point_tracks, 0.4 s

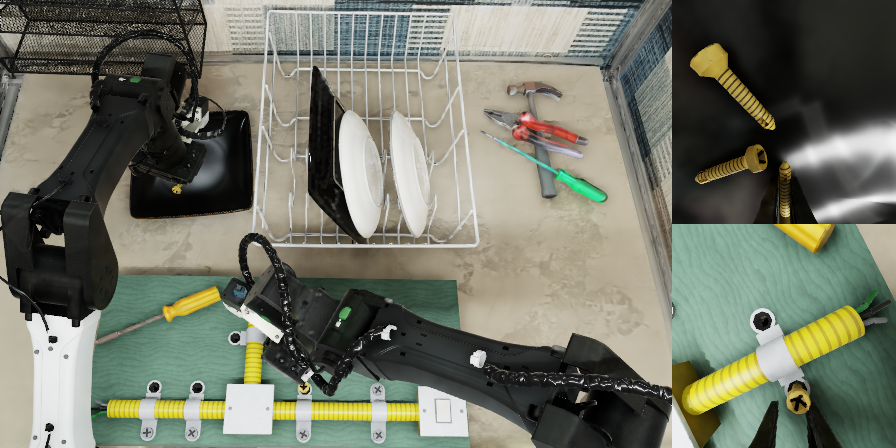R -75 164 812, -39 23 89, 48 -78 41, 21. L -259 -80 973, 0 35 94, 94 31 -12, 7. Camera 881, 2 -42 -91
0: (313.0, 335.4, 0.705)
1: (274.9, 353.0, 0.803)
2: (290.0, 327.9, 0.820)
10: (161.9, 142.5, 0.861)
11: (189.5, 179.0, 0.971)
12: (175.1, 174.3, 0.975)

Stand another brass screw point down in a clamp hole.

0: (311.2, 333.3, 0.700)
1: (271.7, 349.3, 0.799)
2: (286.7, 324.8, 0.815)
10: (161.9, 142.4, 0.861)
11: (187.7, 178.3, 0.972)
12: (176.9, 174.8, 0.974)
